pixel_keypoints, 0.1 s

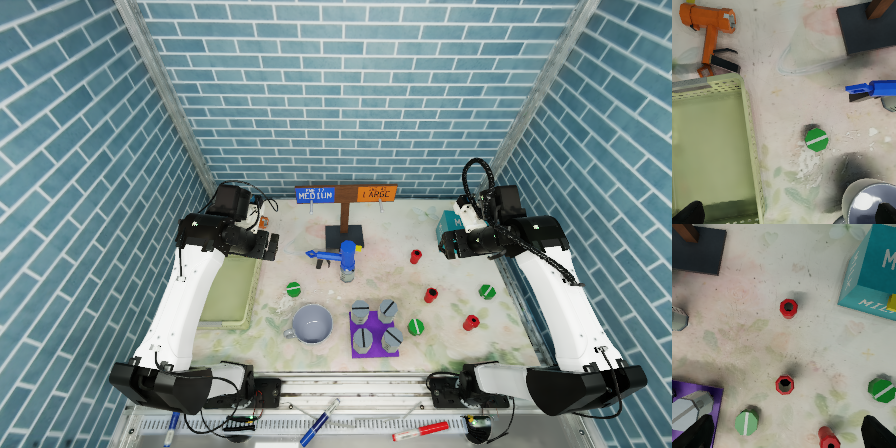R 319 54 725, -11 16 98, 98 -14 13, 88. L -205 57 721, 7 18 98, 99 14 -10, 95. Camera 883, 1 -64 -77

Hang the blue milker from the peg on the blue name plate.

R634523535587538516616520535
